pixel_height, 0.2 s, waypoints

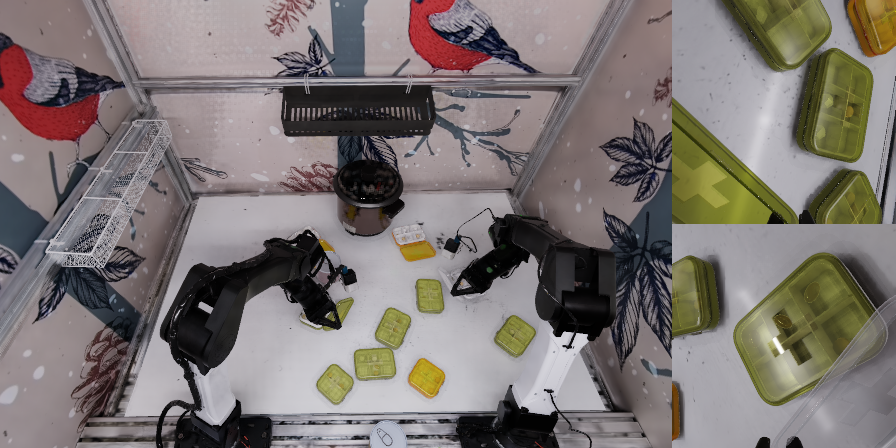R 310 803 450, -60 79 -16, 52 53 67, 7. L -5 795 358, 58 74 -33, 27 -56 -78, 6. Camera 872, 0 76 65, 100 1 0

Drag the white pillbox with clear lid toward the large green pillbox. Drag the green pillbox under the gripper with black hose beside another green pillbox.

R457289093500521523495 L353318100490494477496
